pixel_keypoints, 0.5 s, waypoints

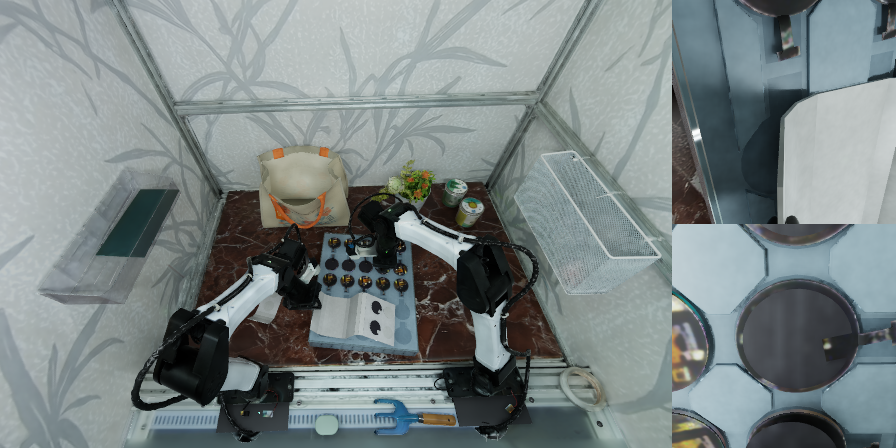R 146 129 896, 1 60 80, 11 -79 60, 34. L -54 237 816, 51 58 63, 84 -20 -50, 1. Camera 881, -3 -60 -80

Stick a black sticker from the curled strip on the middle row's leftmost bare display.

R550530506547571508548552501 L456594501484622503480622497
